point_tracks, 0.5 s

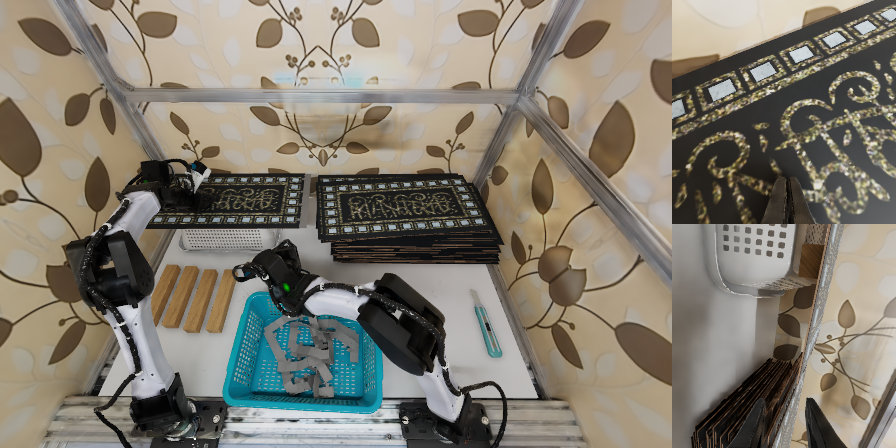R -138 67 790, -12 -49 86, -13 -85 -50, 28. L -409 -82 903, 38 -7 92, 87 38 -33, 0. Camera 798, -1 -64 -77
0: (286.1, 274.5, 0.686)
1: (289.5, 253.9, 0.802)
2: (285.8, 240.4, 0.778)
10: (177.7, 198.5, 0.793)
11: (213.2, 200.0, 0.900)
12: (208.8, 197.9, 0.907)

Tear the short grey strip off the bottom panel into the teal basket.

0: (287.9, 264.8, 0.711)
1: (292.2, 243.1, 0.823)
2: (290.1, 230.1, 0.796)
10: (177.8, 200.9, 0.799)
11: (212.6, 202.9, 0.908)
12: (208.2, 200.8, 0.914)
